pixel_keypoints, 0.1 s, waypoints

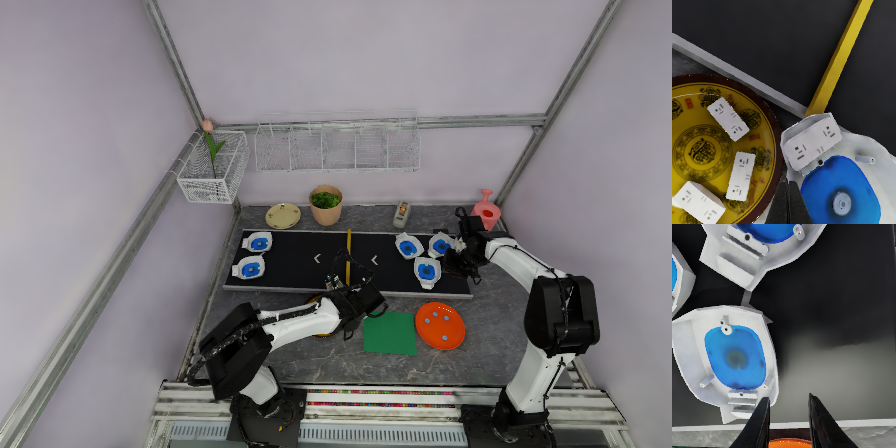R 376 158 925, -13 46 88, 93 37 -5, 26. L 24 245 851, -4 9 100, 89 -44 7, 2. Camera 894, -3 -65 -76

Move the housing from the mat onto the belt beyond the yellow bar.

R631543512604555513614561518 L500605524498590520495594521
